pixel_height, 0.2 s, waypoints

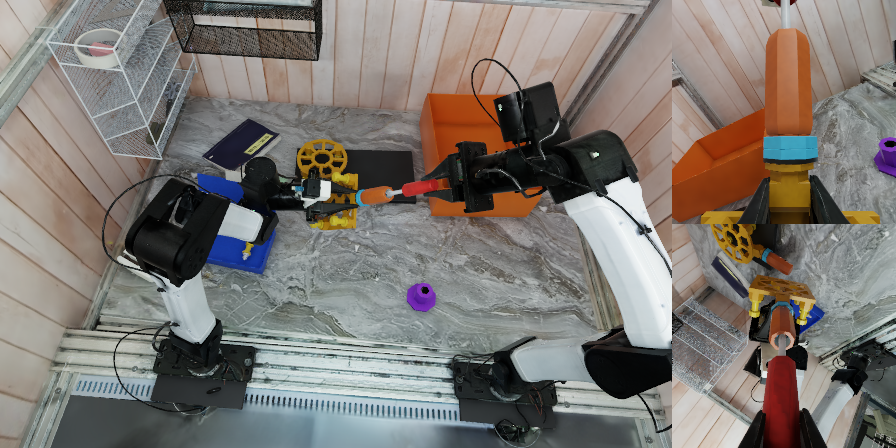R 162 546 407, -64 70 32, 13 51 -85, 22. L 41 690 479, 100 -3 -6, -4 44 -90, 22. Camera 894, 1 85 52, 100 -1 0

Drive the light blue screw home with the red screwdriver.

R430186349503498499495 L352199204500500500495
